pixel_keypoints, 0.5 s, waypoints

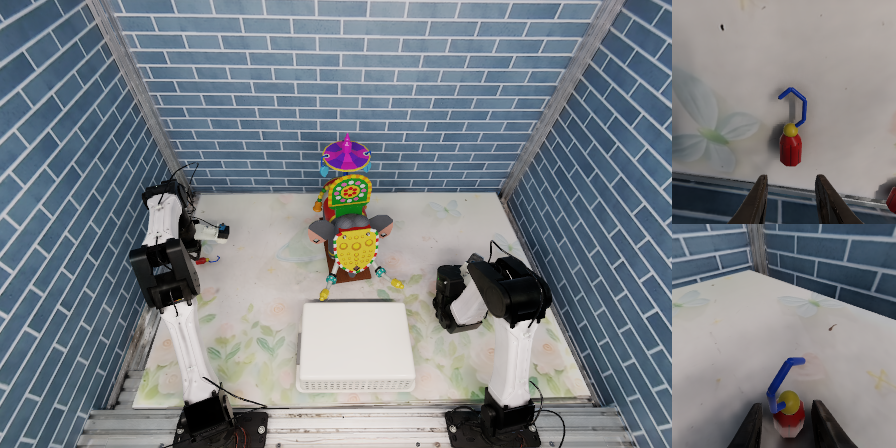R 408 146 1012, 64 -37 67, 74 53 -42, 35. L -421 85 995, -2 64 77, 20 76 -62, 35. Camera 882, 1 -64 -77

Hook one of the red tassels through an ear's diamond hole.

R617601500627566496638575505 L347504501360555497361529503
